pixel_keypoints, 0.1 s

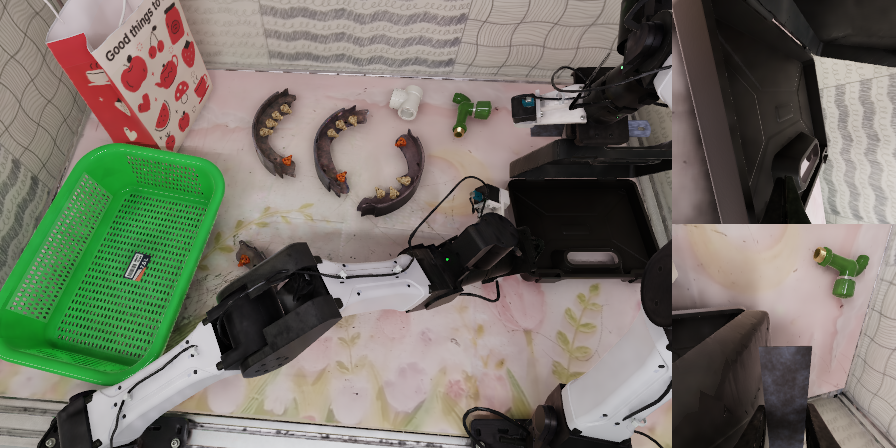R 355 -149 667, 2 11 99, 1 -99 11, 26. L 332 36 727, 87 -16 46, 42 -25 -87, 0. Camera 711, -2 -45 -89

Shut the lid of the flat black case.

R790287473738335483738314475 L643554512697532517687535516
